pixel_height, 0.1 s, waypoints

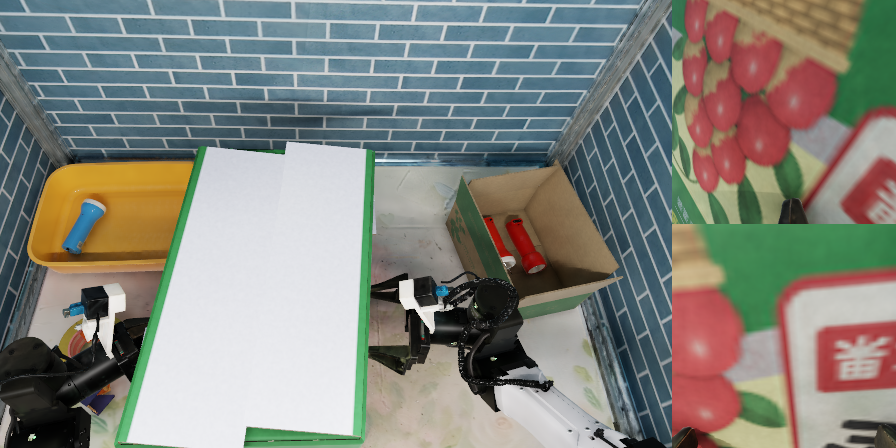R 75 722 273, -100 4 6, 7 9 99, 93. L -204 705 262, 79 7 61, 58 -38 -72, 0. Camera 963, 3 85 52, 100 -4 0

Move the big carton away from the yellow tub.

R360331234512493504501 L189341240504520500501
